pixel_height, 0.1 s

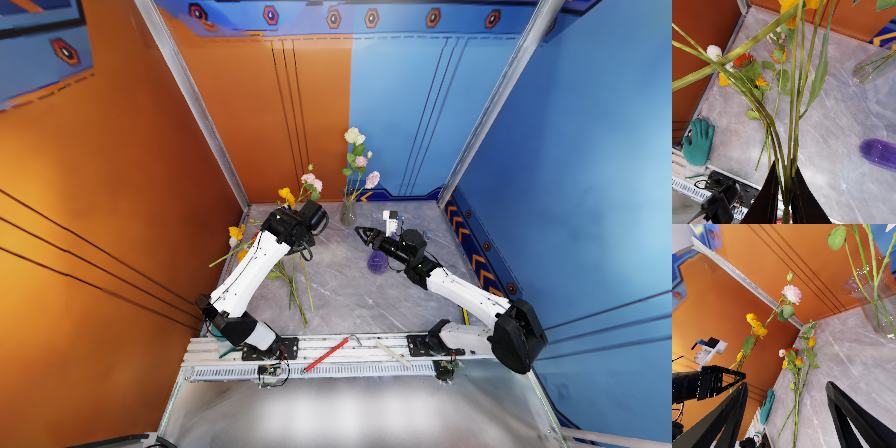R 90 585 454, -77 5 63, 43 77 46, 82. L -141 579 398, -21 85 47, 92 1 39, 12. Camera 878, -1 77 64, 100 1 0

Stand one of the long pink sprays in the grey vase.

R355222315492505517492 L296243300500500500488
